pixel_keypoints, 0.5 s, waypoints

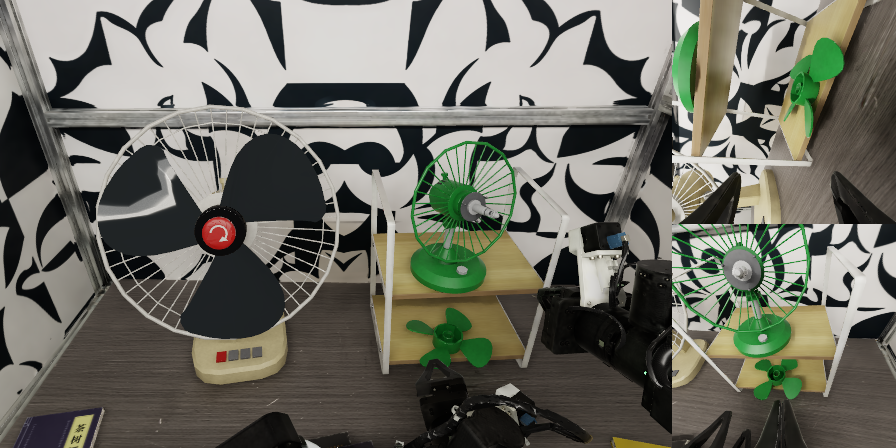R 276 95 578, -17 -21 96, 99 -1 17, 0. L 164 251 687, 6 -36 93, 29 90 32, 68. Camera 671, 0 -85 -52

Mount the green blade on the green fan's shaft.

R781670500704606500717606500 L621832546612775539601707539
